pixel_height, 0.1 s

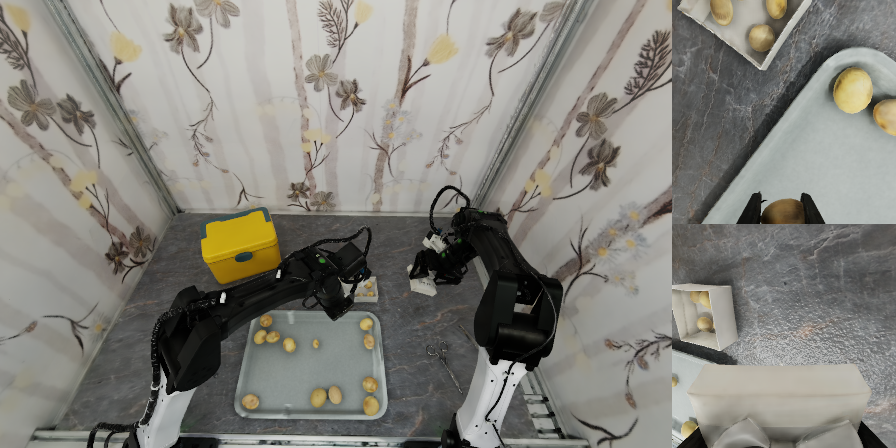R 252 687 432, -43 90 2, 90 43 -1, 72. L 8 710 355, 17 98 14, 58 2 -81, 22. Camera 803, 1 73 68, 100 -1 0

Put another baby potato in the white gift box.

R424278116500500500497 L346296080509504494496
